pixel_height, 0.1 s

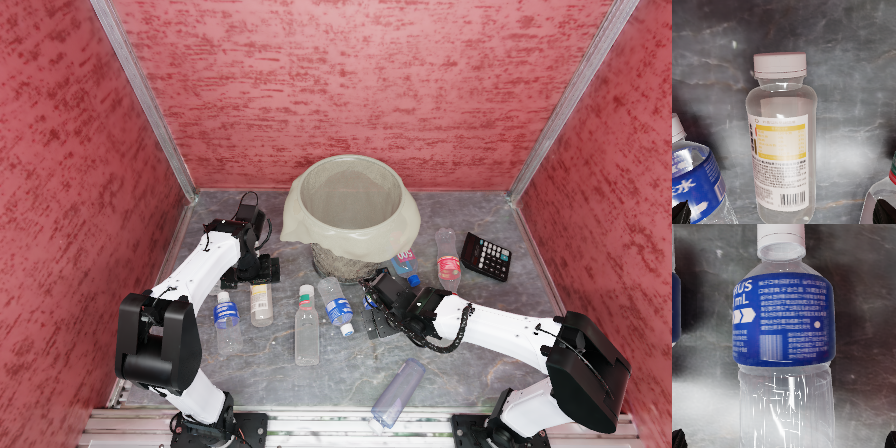R 131 802 351, -11 91 40, 95 -2 31, 90. L -203 764 427, -1 99 13, 99 0 13, 90. Camera 880, 0 78 63, 100 0 0

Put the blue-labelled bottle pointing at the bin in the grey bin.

R383316047502498502500 L255282116
